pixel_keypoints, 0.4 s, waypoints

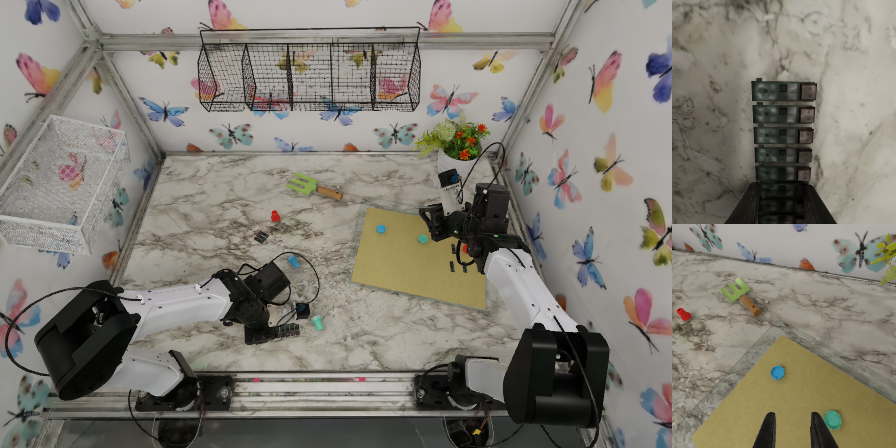R 216 -30 844, -43 -31 85, 89 -28 35, 22. L -161 259 867, 15 55 82, 17 81 -57, 31. Camera 878, 0 -57 -82

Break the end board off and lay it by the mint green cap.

R628505500583486499599477502 L412583408443625416440601412
